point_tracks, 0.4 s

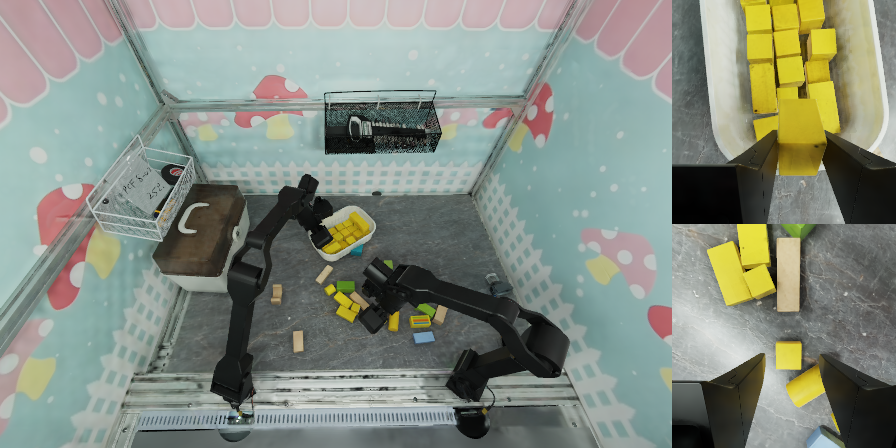R 135 255 831, -15 50 85, 73 -53 44, 40. L -56 29 977, 32 43 84, 48 69 -54, 24. Camera 887, 1 -62 -78
0: (394.5, 298.4, 0.728)
1: (374.5, 316.1, 0.817)
2: (387.8, 302.7, 0.844)
10: (305.9, 216.7, 0.876)
11: (323.0, 236.8, 0.965)
12: (317.3, 227.9, 0.989)

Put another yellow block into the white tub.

0: (395.4, 301.9, 0.729)
1: (375.2, 319.2, 0.818)
2: (388.6, 305.5, 0.845)
10: (307.1, 214.8, 0.883)
11: (323.0, 233.3, 0.977)
12: (318.3, 226.8, 0.995)
